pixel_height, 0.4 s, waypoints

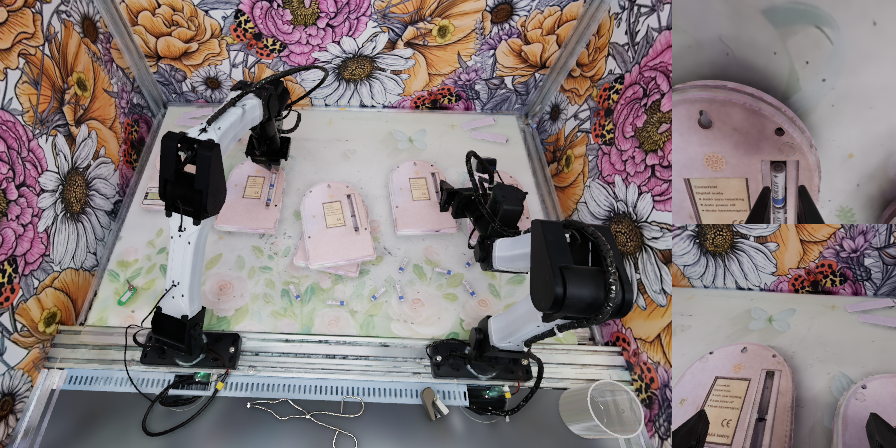R 299 727 543, -15 30 94, 99 5 14, 93. L -166 771 630, 0 100 6, 99 1 -10, 16. Camera 842, 0 86 51, 100 0 0

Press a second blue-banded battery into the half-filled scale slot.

R462183115500500500500 L273170064496500500499
